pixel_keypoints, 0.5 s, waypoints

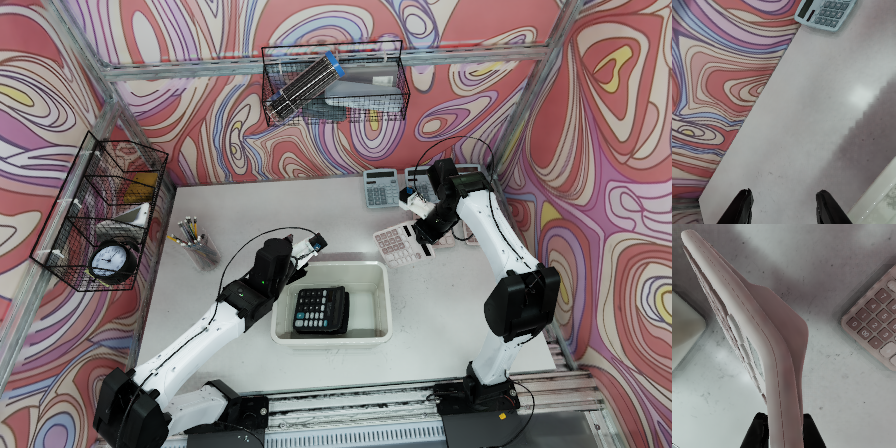R 226 33 940, -18 45 88, 74 -53 42, 13. L -103 51 891, 19 -44 88, 57 78 26, 35. Camera 997, -2 -56 -83

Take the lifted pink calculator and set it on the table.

R608491496591529499596521493 L442571500466545501451516499
